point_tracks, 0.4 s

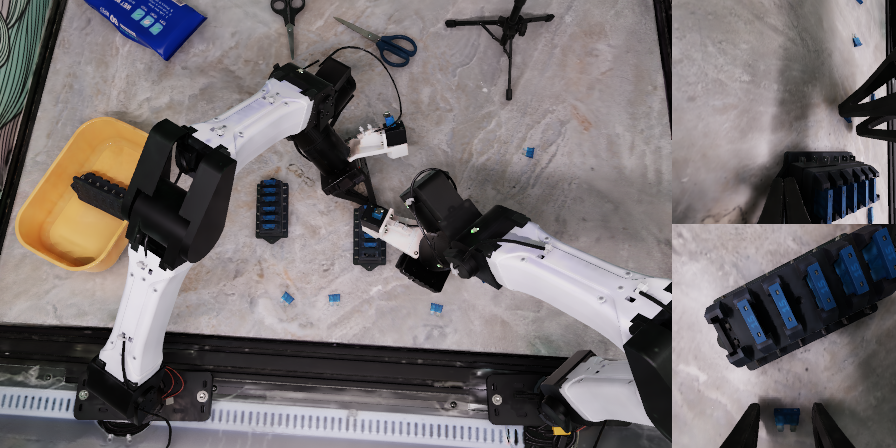R 116 52 848, -27 15 95, 46 -85 27, 35. L 53 -39 880, 59 63 51, 7 59 -81, 0. Camera 845, -3 -31 -95
0: (446.3, 248.7, 0.734)
1: (403.2, 272.5, 0.841)
2: (418.1, 242.0, 0.855)
10: (324.4, 147.5, 0.819)
11: (369.4, 203.1, 0.872)
12: (368.0, 196.3, 0.888)

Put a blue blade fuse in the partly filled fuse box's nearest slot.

0: (446.2, 249.0, 0.737)
1: (403.6, 273.5, 0.844)
2: (418.5, 242.7, 0.859)
10: (322.2, 151.3, 0.832)
11: (363.0, 206.4, 0.891)
12: (361.3, 199.3, 0.907)
